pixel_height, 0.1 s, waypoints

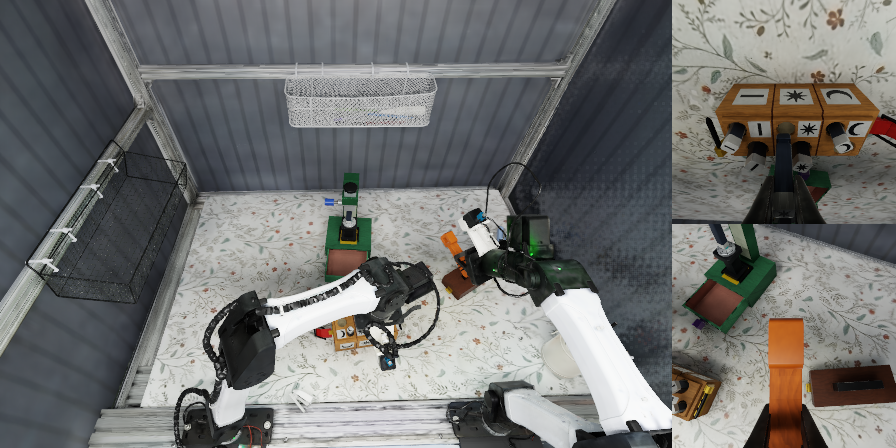R 289 640 423, -33 71 62, 89 2 45, 20. L 81 743 315, -2 98 18, -99 0 -14, 13. Camera 880, -1 77 63, 100 1 0

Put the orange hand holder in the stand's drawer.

R464256244501501499480 L373320137500500501487
